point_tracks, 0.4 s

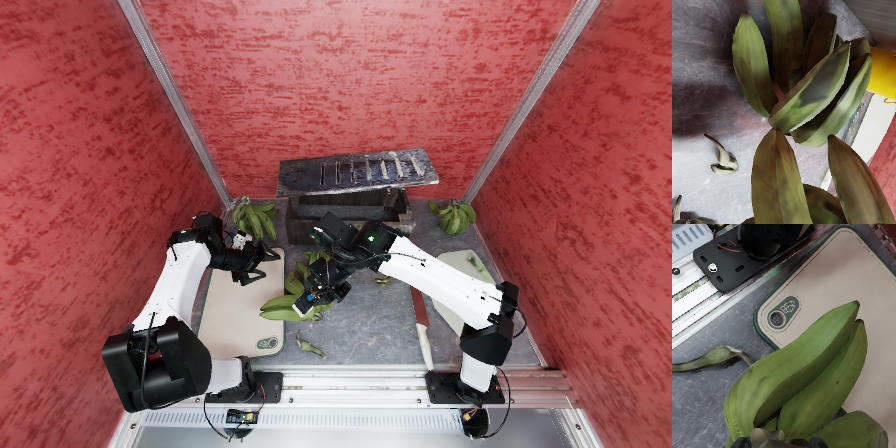R -61 180 552, -58 69 43, -71 -69 15, 22. L -197 123 675, 65 27 71, 63 -72 -30, 73. Camera 797, 1 -63 -77
0: (339.9, 268.2, 0.501)
1: (316.7, 305.0, 0.549)
2: (304.6, 292.0, 0.555)
10: (229.2, 259.0, 0.589)
11: (277.8, 255.1, 0.661)
12: (260.7, 275.9, 0.688)

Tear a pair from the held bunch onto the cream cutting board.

0: (340.6, 268.3, 0.499)
1: (315.4, 303.2, 0.548)
2: (306.4, 293.5, 0.553)
10: (228.6, 258.7, 0.586)
11: (278.5, 255.3, 0.650)
12: (262.7, 277.8, 0.676)
